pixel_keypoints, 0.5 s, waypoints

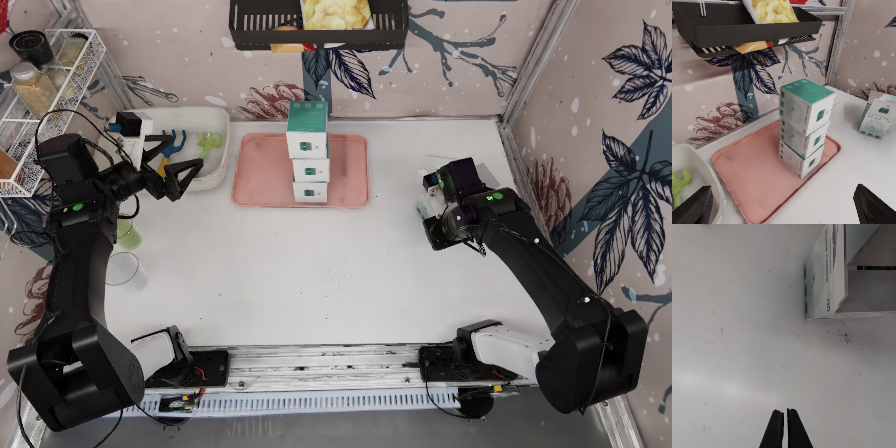R 226 21 832, -3 18 98, 94 -33 8, 2. L -292 -135 725, 66 -52 54, 74 56 -37, 88. Camera 867, 1 -53 -85

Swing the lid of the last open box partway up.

R592433537578470527590462527 L286438500365416498329373501
